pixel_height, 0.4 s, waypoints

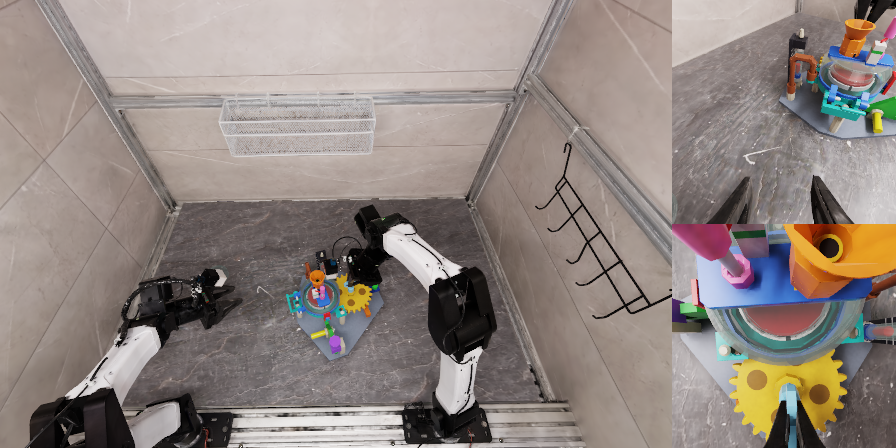R 37 776 431, -41 91 -8, -25 -2 97, 6. L -276 759 383, 73 43 54, 60 -1 -80, 39. Camera 896, -1 77 64, 100 1 0

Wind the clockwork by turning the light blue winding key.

R351281120498566493497 L233296137500500500501
